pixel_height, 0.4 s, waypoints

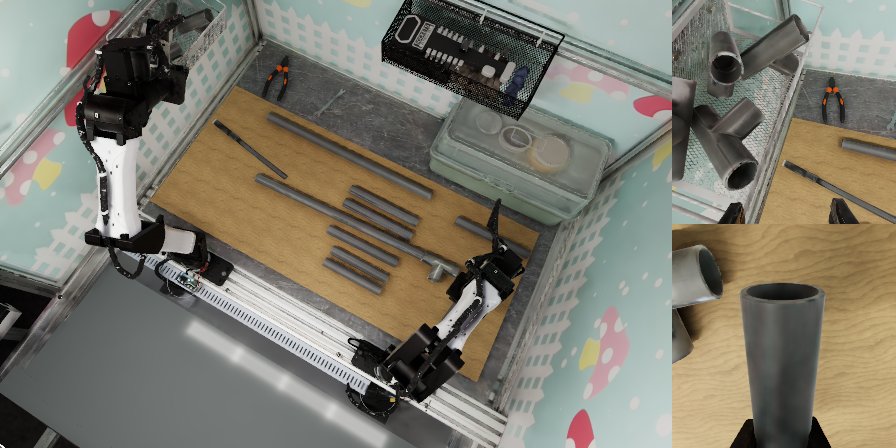R 325 1120 178, 3 100 2, 78 -1 -62, 27. L -347 775 613, 7 57 82, 97 14 -19, 40. Camera 1206, 0 95 32, 100 0 0

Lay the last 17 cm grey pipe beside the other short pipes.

R437296087502447500473 L225105372502556516499
